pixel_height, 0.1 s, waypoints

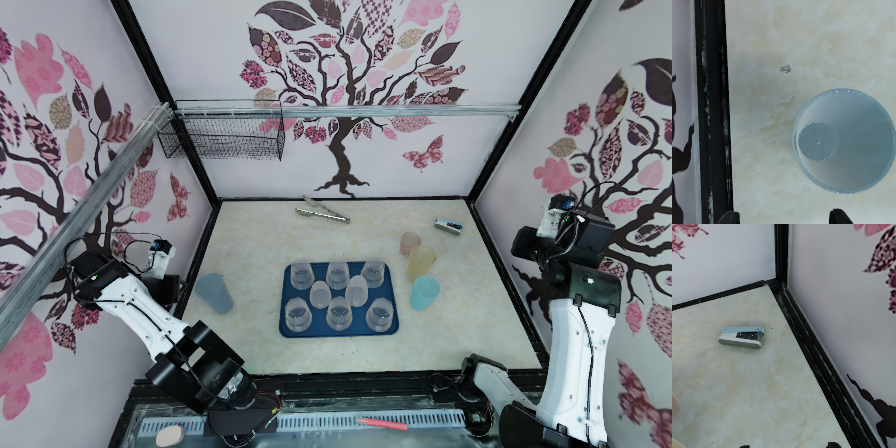R 468 517 403, 28 51 81, 94 1 -33, 30. L -420 658 341, 4 83 56, 100 0 -7, 39. Camera 878, 1 76 65, 100 -1 0

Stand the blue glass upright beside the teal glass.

R529235362500500500499 L179287214499500493501
